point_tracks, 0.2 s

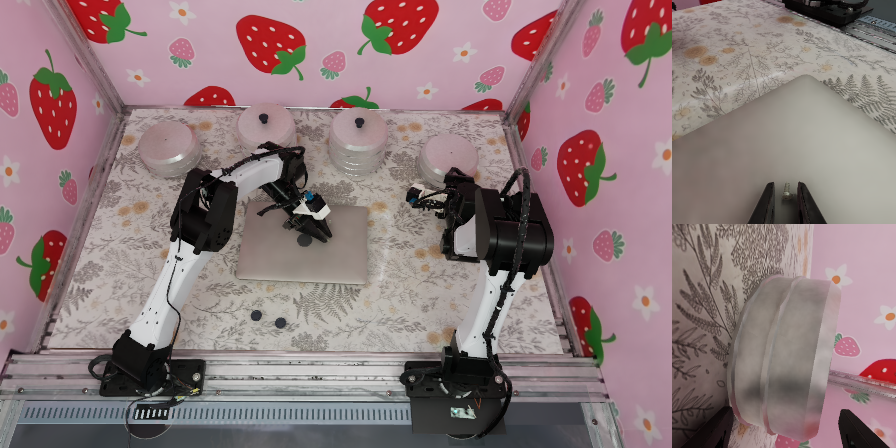R 294 -105 1043, 11 -64 76, 6 -76 -65, 71. L -27 28 979, 69 71 11, -63 67 -38, 17. Camera 891, 2 -50 -87
0: (456.6, 212.2, 0.952)
1: (447.1, 197.2, 1.072)
2: (455.6, 167.8, 1.013)
10: (289.5, 199.4, 0.966)
11: (319.8, 240.8, 0.972)
12: (329.7, 230.3, 0.986)

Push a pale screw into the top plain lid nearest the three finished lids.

0: (456.8, 209.8, 0.951)
1: (447.2, 195.0, 1.072)
2: (455.9, 165.2, 1.012)
10: (289.5, 200.5, 0.970)
11: (319.6, 241.6, 0.977)
12: (329.1, 231.5, 0.991)
